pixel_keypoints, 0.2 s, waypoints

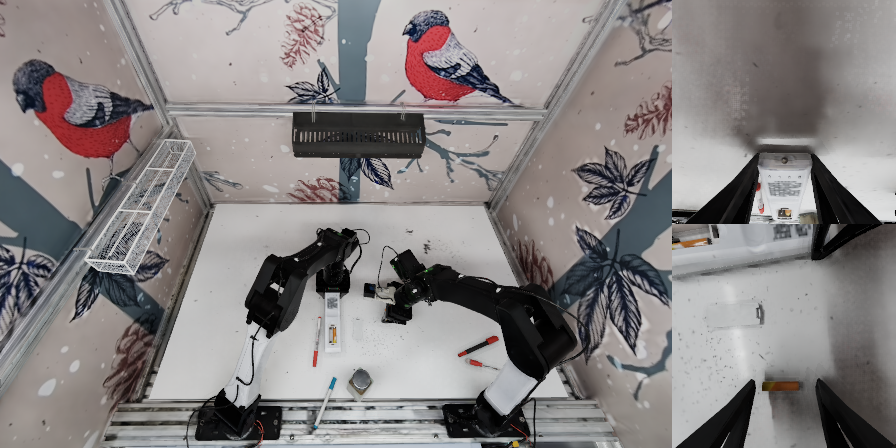R 152 262 901, -39 55 74, 15 -75 64, 60. L -12 226 947, -3 74 67, 100 1 4, 49. Camera 884, 2 -64 -76

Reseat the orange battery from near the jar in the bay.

R572610503549653499550612505 L499570508503602510496603513
